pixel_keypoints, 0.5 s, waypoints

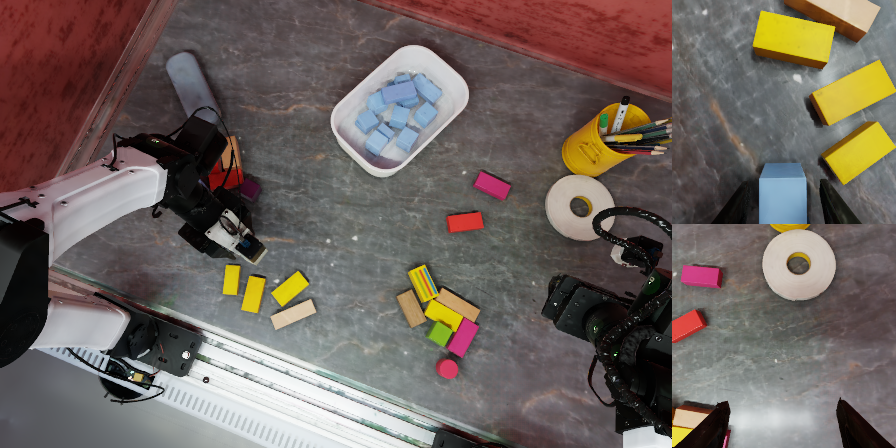R 355 101 642, 18 -27 95, 93 36 -8, 72. L -167 31 764, 36 49 80, -61 77 -20, 46. Camera 786, 1 -22 -97

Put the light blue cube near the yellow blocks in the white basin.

R779667500715587499773621500 L362464476397533483411508476
